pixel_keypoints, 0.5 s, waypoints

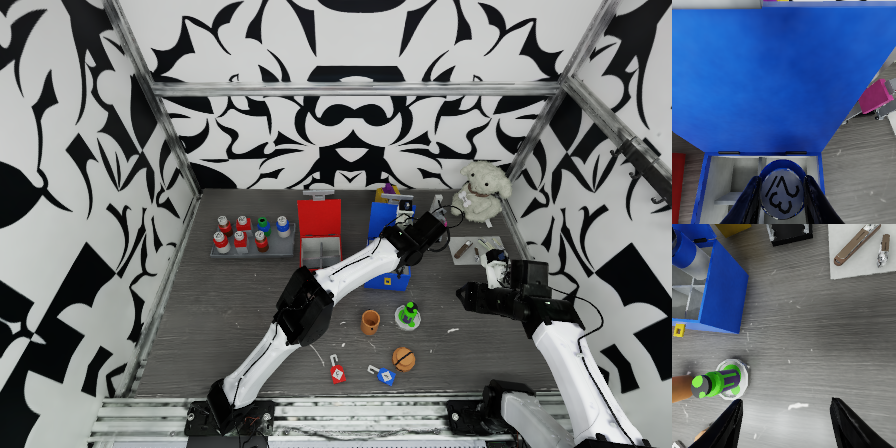R 344 179 827, -24 6 97, 96 14 23, 62. L 179 43 935, 5 -12 99, 100 8 -4, 29. Camera 892, 1 -63 -78

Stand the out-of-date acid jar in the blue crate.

R670617500619603499649607501 L565545538566533533553532534
